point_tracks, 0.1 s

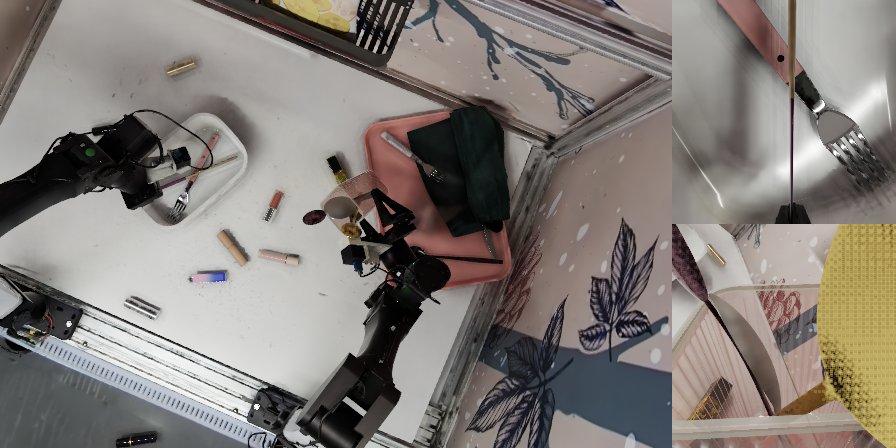R 57 -35 972, -50 -85 17, 56 -47 -69, 67. L -378 -71 1078, 13 17 98, 43 88 -21, 1. Camera 1115, 0 -9 -100
0: (399.5, 260.1, 0.952)
1: (352.7, 216.5, 1.002)
2: (380.3, 193.6, 0.942)
10: (124.7, 175.1, 0.960)
11: (156.7, 194.2, 1.075)
12: (153.2, 185.7, 1.080)

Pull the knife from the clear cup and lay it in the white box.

0: (399.5, 260.0, 0.952)
1: (358.8, 211.4, 0.988)
2: (373.6, 199.1, 0.956)
10: (124.3, 175.0, 0.959)
11: (155.9, 194.2, 1.075)
12: (152.4, 185.9, 1.079)
